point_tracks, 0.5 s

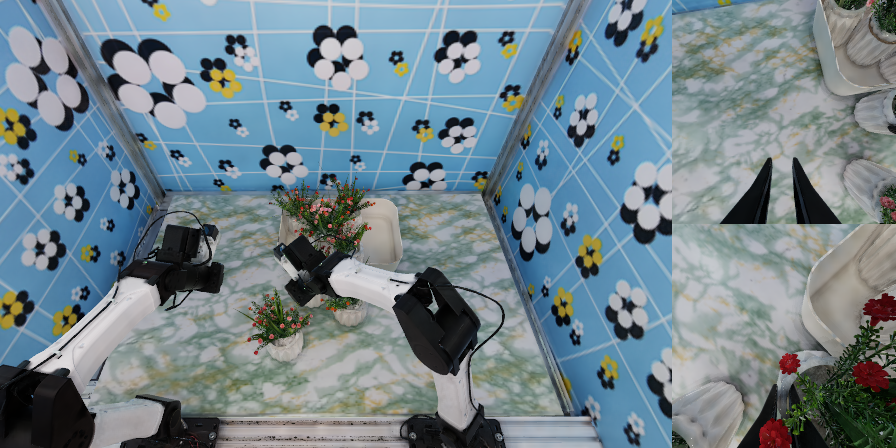R -95 166 901, -36 29 89, 69 -56 46, 12. L -296 126 846, 10 13 99, 98 13 -11, 23. Camera 882, -1 -64 -77
0: (313.3, 281.1, 0.794)
1: (295.1, 291.4, 0.894)
2: (304.1, 283.6, 0.908)
10: (190.1, 276.1, 0.727)
11: (223.5, 276.6, 0.843)
12: (207.0, 273.9, 0.848)

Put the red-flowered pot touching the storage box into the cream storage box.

0: (317.3, 238.2, 0.703)
1: (297.7, 250.8, 0.807)
2: (304.2, 246.0, 0.816)
10: (192.8, 279.9, 0.721)
11: (229.0, 280.9, 0.836)
12: (209.0, 276.6, 0.843)
